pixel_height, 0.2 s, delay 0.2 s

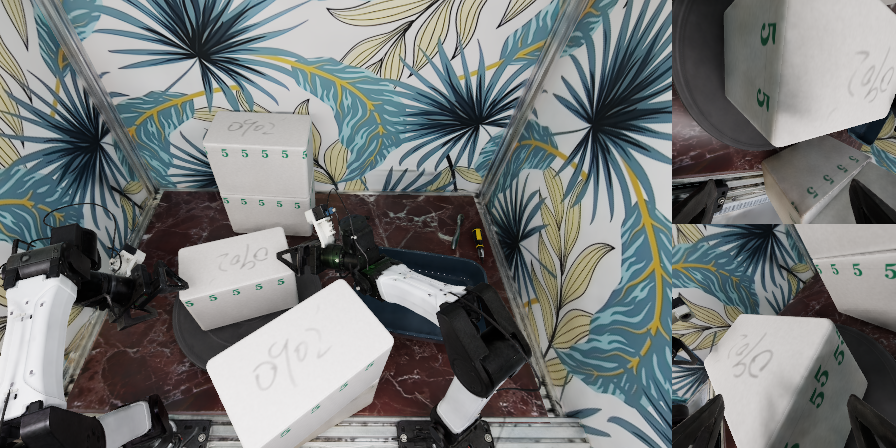R -90 672 463, -89 30 33, 45 59 68, 94. L -334 645 325, 50 82 28, 74 -57 36, 93. Camera 877, 1 78 63, 100 -2 0

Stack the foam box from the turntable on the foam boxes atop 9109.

R292256190499502500500 L162280235490479488501
